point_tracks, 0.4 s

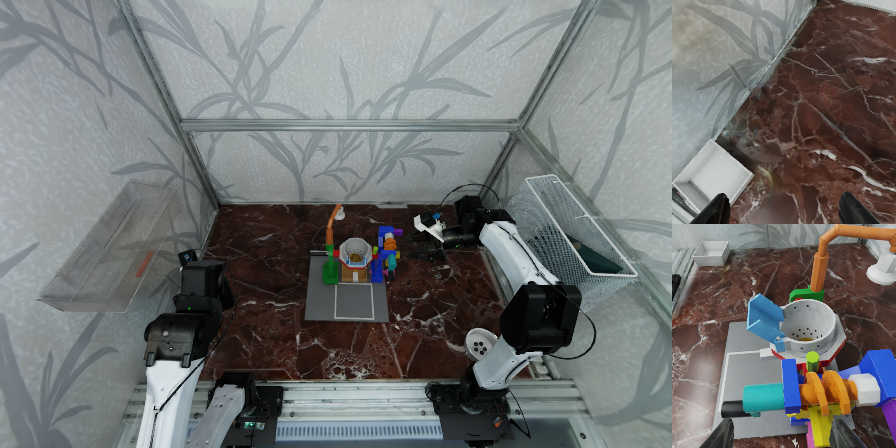R 213 65 791, -88 23 42, 11 -75 65, 56. L -311 162 655, -43 -4 90, 86 -32 39, 61. Camera 894, 0 -64 -77
0: (454.2, 237.8, 0.741)
1: (410.9, 257.5, 0.766)
2: (409.2, 236.3, 0.816)
10: (205.5, 308.0, 0.547)
11: (222.8, 285.3, 0.671)
12: (187.3, 299.5, 0.639)

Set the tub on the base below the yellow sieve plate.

0: (462.0, 244.6, 0.757)
1: (419.0, 262.5, 0.769)
2: (415.2, 238.4, 0.809)
10: (207.0, 309.6, 0.590)
11: (210.7, 288.4, 0.707)
12: (182.6, 312.9, 0.667)
